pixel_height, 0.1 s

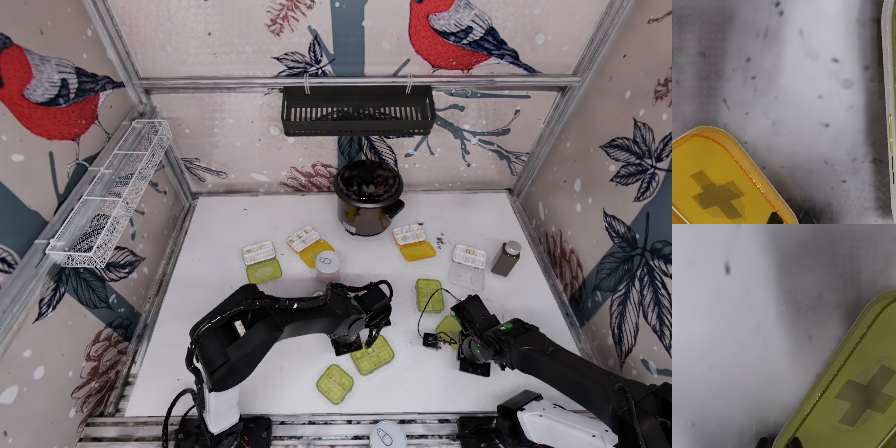R 313 857 306, 5 97 25, 23 -25 94, 7. L 9 858 352, -6 97 24, 25 24 -94, 7. Camera 872, 0 76 65, 100 1 0

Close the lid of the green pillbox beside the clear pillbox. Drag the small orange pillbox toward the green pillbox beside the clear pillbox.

R469358032492508509495 L346335033490499494496
